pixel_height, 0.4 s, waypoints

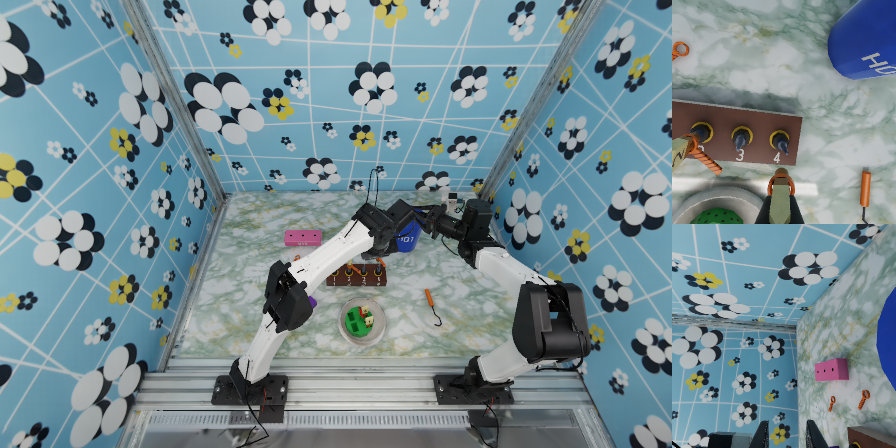R 236 639 559, -73 19 66, 24 97 0, 21. L 120 700 456, 11 93 36, 98 -17 13, 8. Camera 884, 0 78 62, 100 1 0

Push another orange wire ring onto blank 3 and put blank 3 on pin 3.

R436219204515528422501 L367253166504499518492
